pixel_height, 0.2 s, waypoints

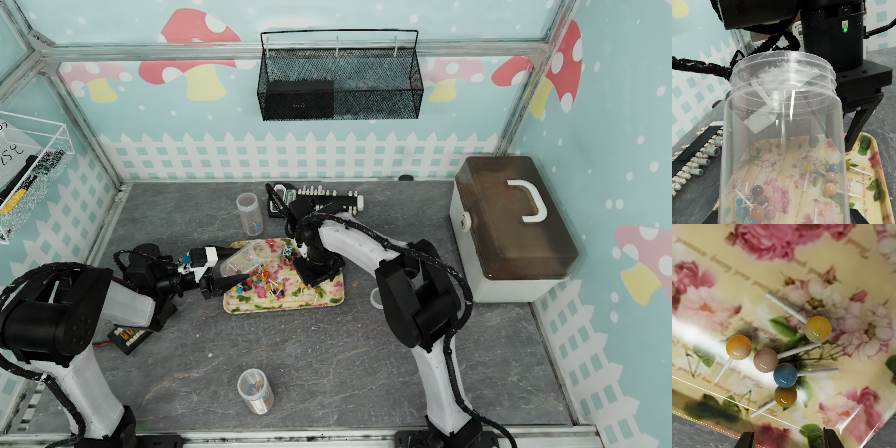R -37 800 475, -8 99 9, 85 2 53, 28. L -205 725 468, 94 5 34, 31 27 -91, 55. Camera 864, 1 78 63, 100 -1 0

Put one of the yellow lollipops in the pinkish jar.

R318283051497501497501 L240264140500500500459
